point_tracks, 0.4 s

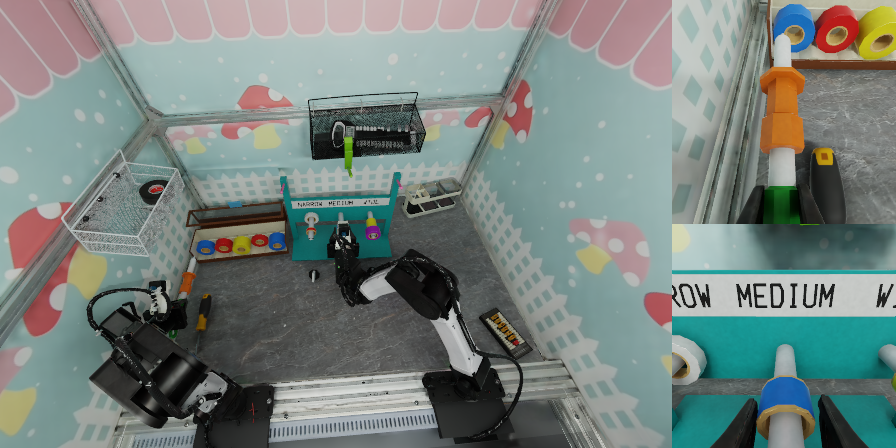R 19 23 899, -4 -77 64, 100 -4 2, 41. L -477 244 806, -7 -25 97, 99 -11 4, 21. Camera 852, -1 -64 -77
0: (343.8, 260.8, 0.822)
1: (332.6, 231.0, 0.898)
2: (350.6, 230.4, 0.900)
10: (157.3, 328.4, 0.690)
11: (187.1, 302.8, 0.807)
12: (173.5, 304.4, 0.805)

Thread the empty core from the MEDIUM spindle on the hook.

0: (343.5, 260.5, 0.823)
1: (335.2, 230.8, 0.899)
2: (347.5, 230.3, 0.900)
10: (164.4, 321.5, 0.711)
11: (187.6, 297.7, 0.828)
12: (181.1, 298.7, 0.826)
